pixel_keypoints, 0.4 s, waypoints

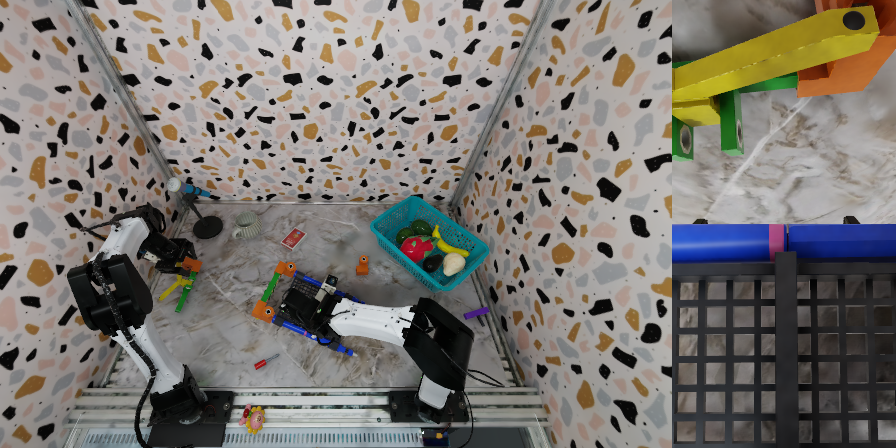R -62 261 843, -13 17 98, 91 42 4, 8. L -469 134 909, 24 55 80, 13 -84 53, 57. Camera 889, 1 -64 -76

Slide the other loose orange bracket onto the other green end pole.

R484639507479627508485631507 L327543499360557498348593484
